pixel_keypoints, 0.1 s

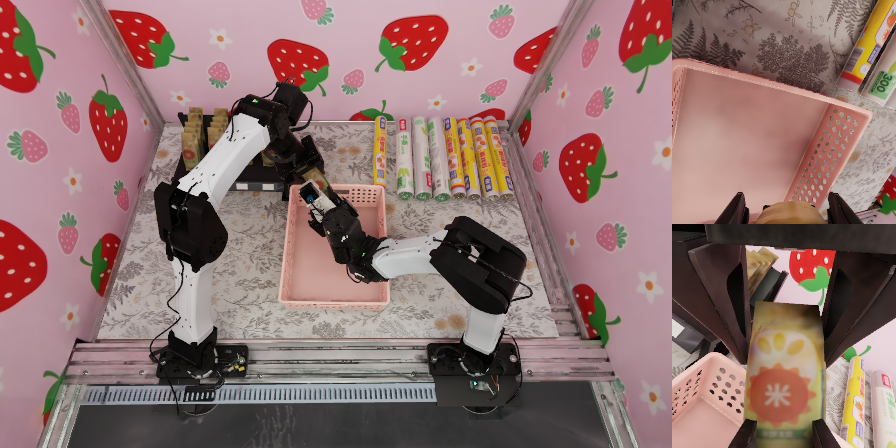R -28 -71 891, -28 -72 64, 83 -51 -22, 32. L -57 -118 892, 40 37 84, 85 -49 -19, 48. Camera 889, -1 -51 -86

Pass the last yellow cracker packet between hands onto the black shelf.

R502510500481463499496448501 L452386491487416494466436493
